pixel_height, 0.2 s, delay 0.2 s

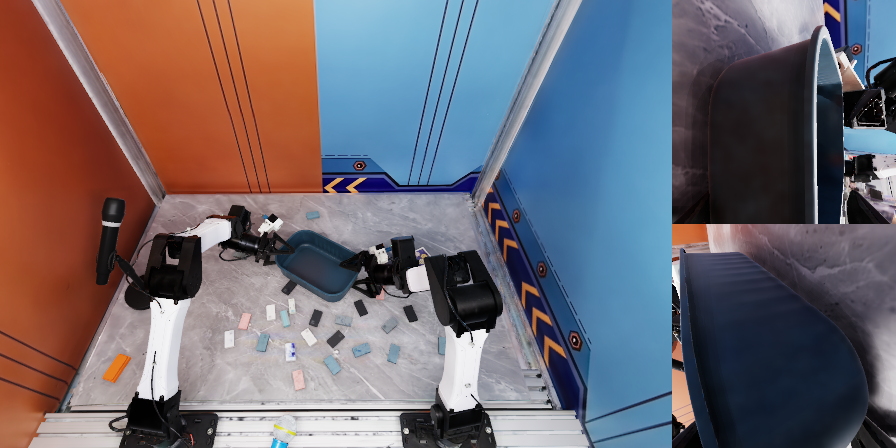R 34 827 512, -87 42 26, 36 90 -25, 82. L -152 827 582, 94 34 -9, 31 -92 -23, 79. Camera 872, 0 76 65, 100 1 0

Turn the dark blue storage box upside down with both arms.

R349275038500502498501 L288258037499500506501
